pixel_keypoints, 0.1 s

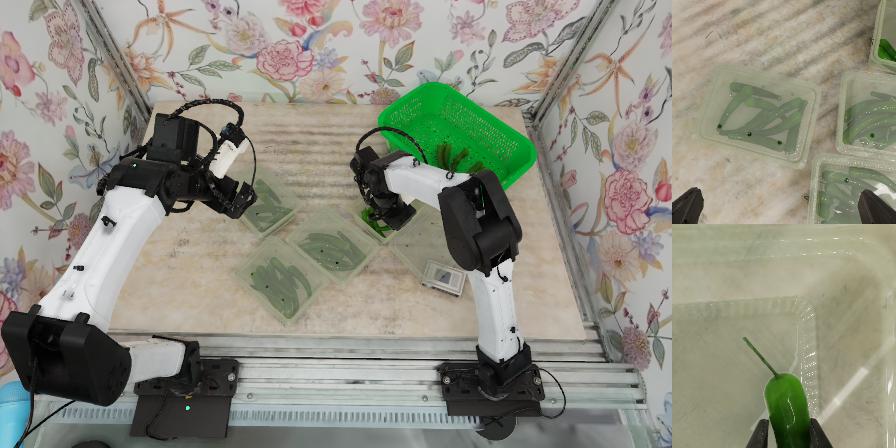R 151 -10 1016, 28 35 89, 63 64 -45, 23. L -199 -71 801, 33 -3 95, 83 48 -27, 90. Camera 885, 1 -51 -86

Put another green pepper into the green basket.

R553467502555487502564501507 L360440500422466499377426501
